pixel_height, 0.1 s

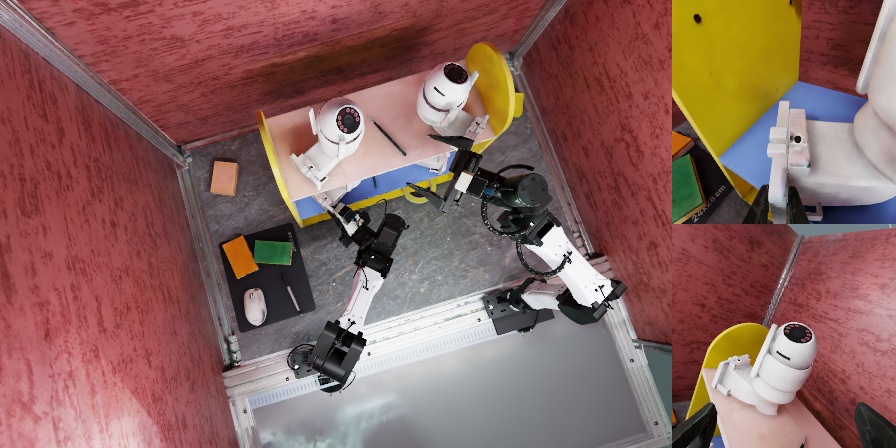R 163 773 234, -93 -19 31, 36 -40 84, 90. L -12 1138 205, -72 29 63, 67 2 74, 10. Camera 1328, 0 99 15, 100 0 0

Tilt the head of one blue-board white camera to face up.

R424162556500499500501 L325212211507483510490
